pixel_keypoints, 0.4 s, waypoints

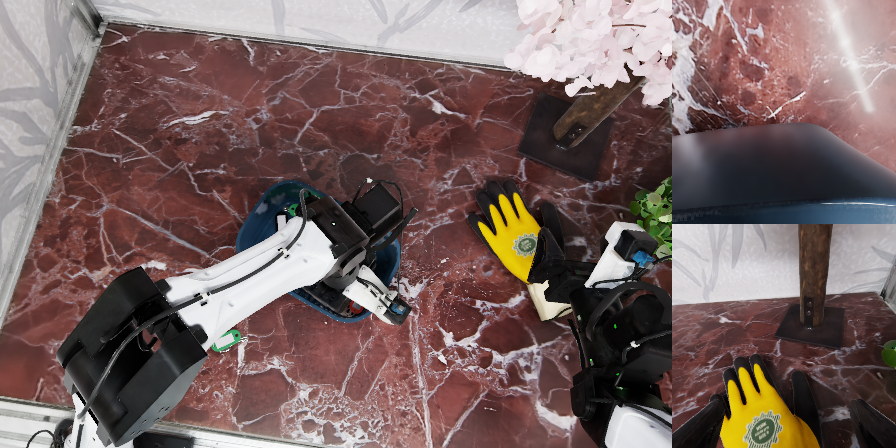R 349 24 677, 5 -80 59, 99 11 7, 88. L 14 103 753, 11 41 91, -59 76 -27, 42. Camera 766, 1 -30 -95

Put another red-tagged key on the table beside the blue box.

R761637500701518500773530500 L501561510499616510518577507
